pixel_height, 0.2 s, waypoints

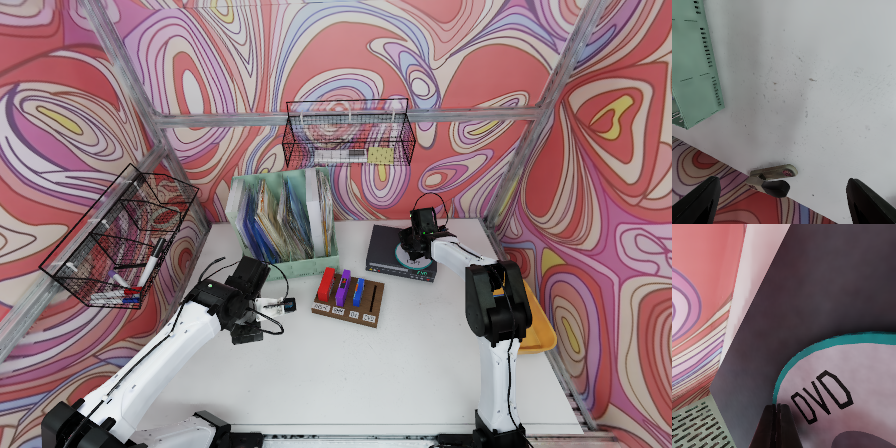R 215 760 653, -12 74 66, 35 65 -67, 0. L -240 680 350, -13 92 37, 14 38 -91, 85. Camera 843, -2 71 70, 100 3 0

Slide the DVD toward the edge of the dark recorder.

R410247080496498500500 L251315163500501500501
